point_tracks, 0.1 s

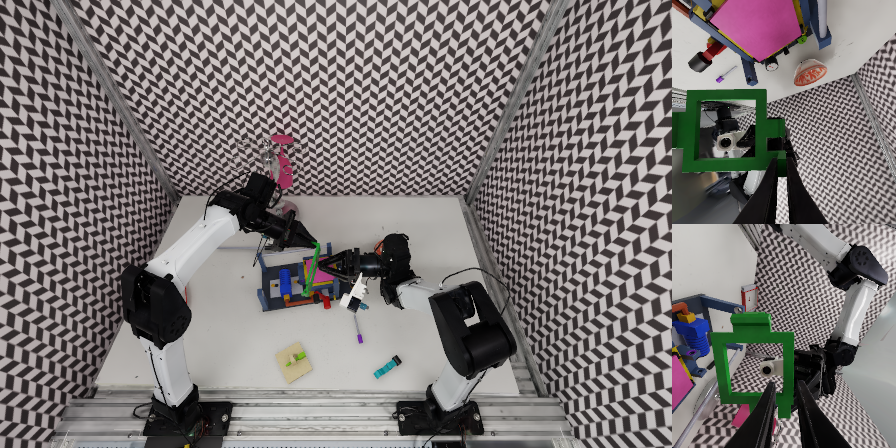R -31 106 776, -100 0 1, -1 -41 -91, 23. L -64 50 796, 84 40 38, 25 -88 39, 8. Camera 880, -1 -63 -77
0: (371.2, 265.9, 0.775)
1: (324.1, 268.3, 0.796)
2: (323.3, 263.4, 0.756)
10: (269.1, 224.6, 0.751)
11: (313.0, 238.3, 0.801)
12: (310.0, 248.0, 0.790)

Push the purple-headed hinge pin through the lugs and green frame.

0: (377.7, 265.9, 0.770)
1: (330.1, 268.9, 0.791)
2: (329.7, 264.1, 0.751)
10: (269.0, 224.6, 0.751)
11: (312.5, 239.6, 0.800)
12: (310.4, 246.6, 0.792)
